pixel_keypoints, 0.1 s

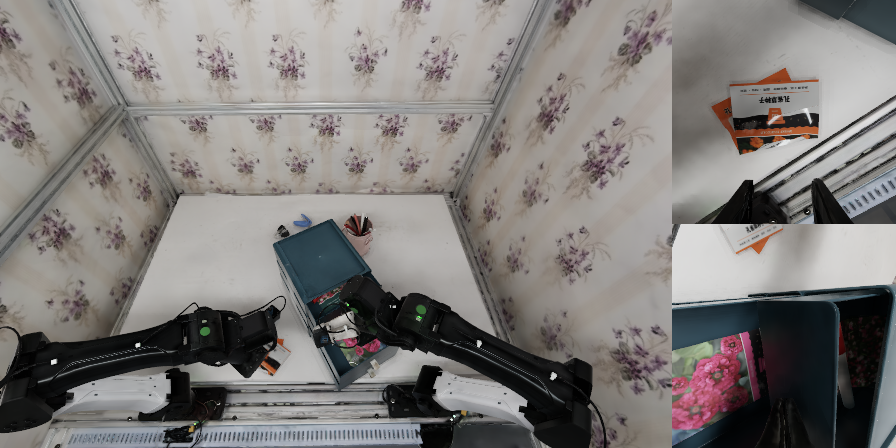R 23 213 701, -42 20 89, -33 -94 5, 0. L -201 318 726, 10 48 87, 80 48 -36, 38. Camera 866, 0 -65 -76

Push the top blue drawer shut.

R532632514505631510503619508 L400689506430704509408684506
